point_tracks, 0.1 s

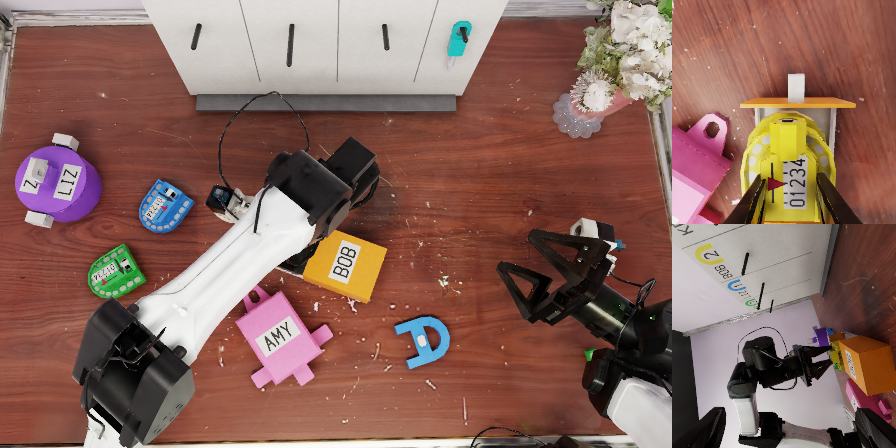R 242 39 711, -79 -59 17, -17 48 86, 89. L -78 23 798, -27 18 95, 35 -90 27, 33. Camera 859, 1 -24 -97
0: (603.1, 310.8, 0.690)
1: (542.8, 234.6, 0.663)
2: (504.0, 271.1, 0.758)
10: (298.7, 225.1, 0.684)
11: (289.1, 223.1, 0.805)
12: (275.2, 256.3, 0.791)

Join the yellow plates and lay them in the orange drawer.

0: (603.3, 310.7, 0.690)
1: (543.2, 234.3, 0.663)
2: (504.0, 271.3, 0.758)
10: (300.6, 225.0, 0.691)
11: (287.4, 231.8, 0.807)
12: (282.3, 244.1, 0.803)
